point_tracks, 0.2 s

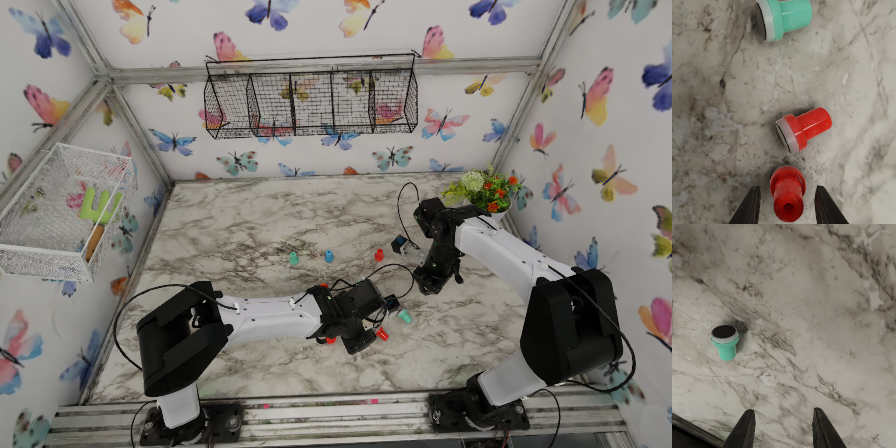R 224 148 775, 0 63 78, 68 -57 46, 37. L 66 262 770, 38 44 82, 41 71 -57, 37. Camera 808, -1 -62 -78
0: (441.3, 258.0, 0.682)
1: (422.2, 292.8, 0.762)
2: (434.9, 277.4, 0.788)
10: (345.9, 323.9, 0.672)
11: (369.0, 344.1, 0.754)
12: (358.1, 322.5, 0.787)

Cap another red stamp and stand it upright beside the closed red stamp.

0: (441.3, 258.0, 0.682)
1: (422.3, 292.8, 0.762)
2: (434.9, 277.5, 0.788)
10: (345.5, 325.1, 0.676)
11: (364.8, 337.8, 0.768)
12: (360.9, 330.3, 0.779)
